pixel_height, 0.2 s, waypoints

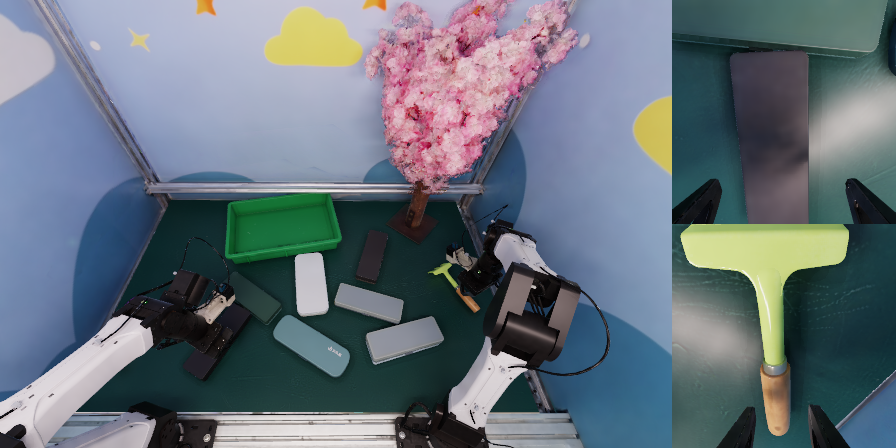R 398 758 403, 1 100 4, 87 -2 49, 39. L -295 736 262, 11 97 22, 88 0 -47, 91. Camera 808, 1 76 65, 100 -1 0

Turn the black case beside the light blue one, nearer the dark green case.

R470287057521498511503 L215334072500500500501
